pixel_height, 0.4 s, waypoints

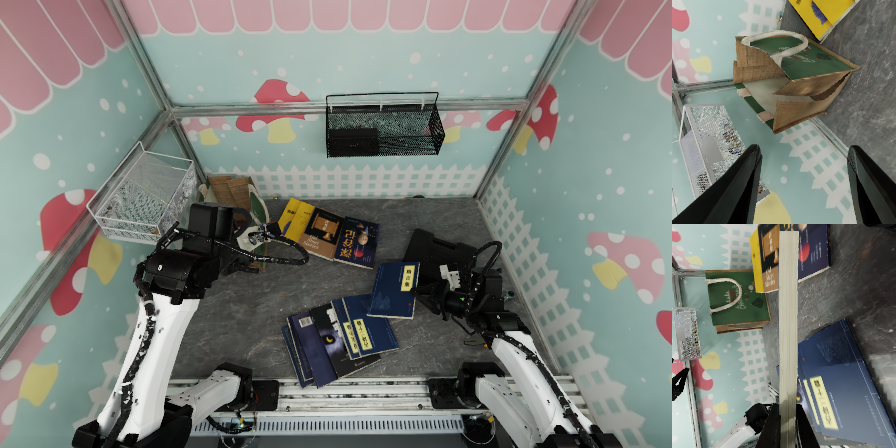R 219 726 352, -77 43 47, 39 90 -18, 9. L -235 539 394, -8 68 73, 39 69 -61, 59. Camera 890, 0 77 64, 100 0 0

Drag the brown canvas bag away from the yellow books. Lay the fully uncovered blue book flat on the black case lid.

R426270196510563501491 L238242351500500500501
